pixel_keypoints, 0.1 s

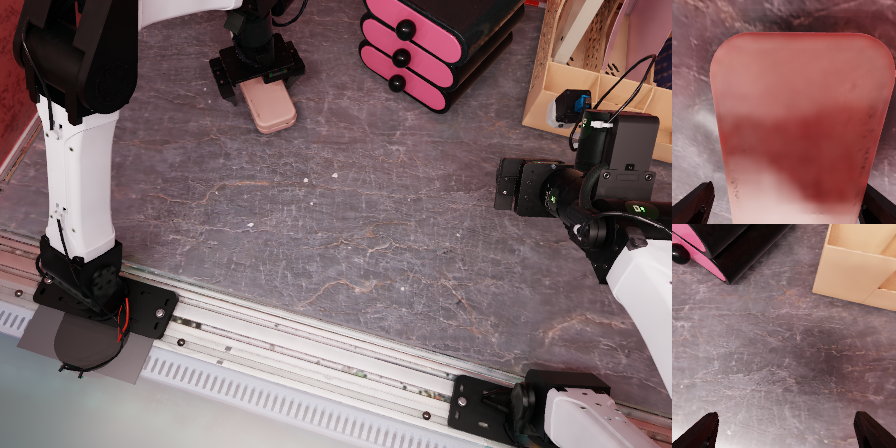R 269 -64 661, 2 -30 95, 100 4 -1, 85. L -129 -229 842, -6 33 94, 92 -35 18, 89. Camera 704, 0 -40 -92

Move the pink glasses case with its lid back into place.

R737462500661427500735431500 L422237515456292512400319516
